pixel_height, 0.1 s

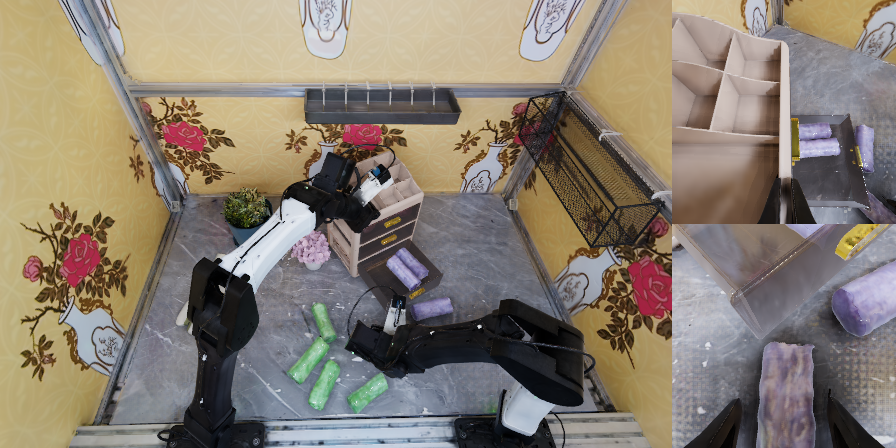R 146 856 370, 14 76 64, 98 -1 -20, 61. L 98 626 574, 67 63 39, 50 0 -86, 8. Camera 885, 1 76 65, 100 -1 0

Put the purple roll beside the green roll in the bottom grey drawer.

R392337022499500500458 L374212257501495500492
